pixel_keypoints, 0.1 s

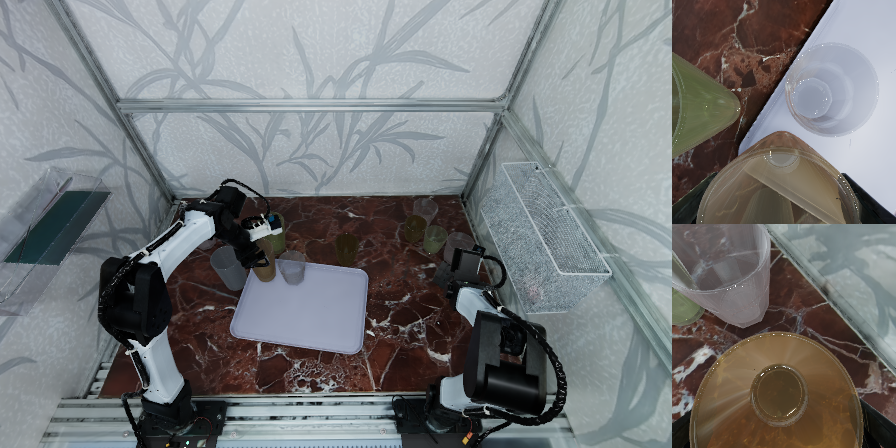R 371 168 916, 40 5 92, 82 43 -38, 95. L -219 84 910, 38 45 81, 42 69 -59, 83. Camera 883, 0 -64 -77

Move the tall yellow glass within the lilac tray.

R626587506606563506647593504 L400518505431560508422526502
